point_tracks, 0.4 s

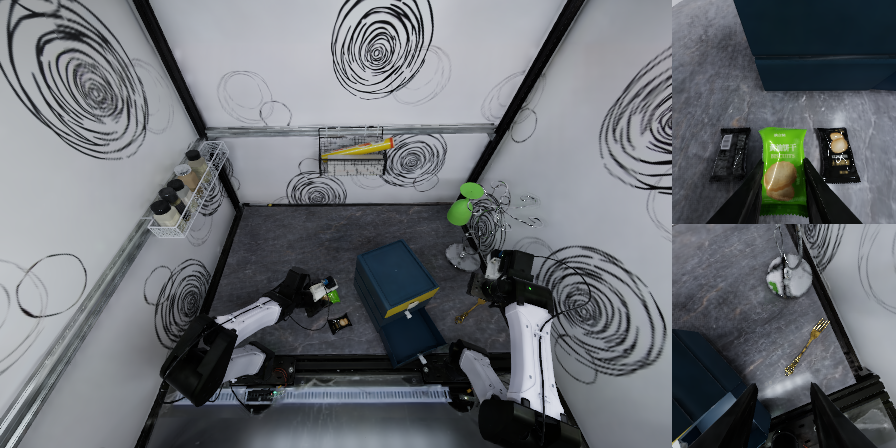R 451 201 736, 18 21 96, 93 29 -24, 55. L -32 273 853, 67 23 70, 39 70 -60, 39. Camera 893, 0 -65 -76
0: (498.3, 290.4, 0.621)
1: (467.1, 283.8, 0.745)
2: (492.9, 292.3, 0.727)
10: (301.4, 299.2, 0.769)
11: (330.1, 306.6, 0.836)
12: (324.2, 292.1, 0.871)

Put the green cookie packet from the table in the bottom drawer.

0: (498.3, 290.3, 0.621)
1: (467.1, 283.8, 0.745)
2: (492.8, 292.2, 0.728)
10: (305.6, 303.8, 0.752)
11: (334.4, 312.1, 0.817)
12: (329.1, 297.2, 0.851)
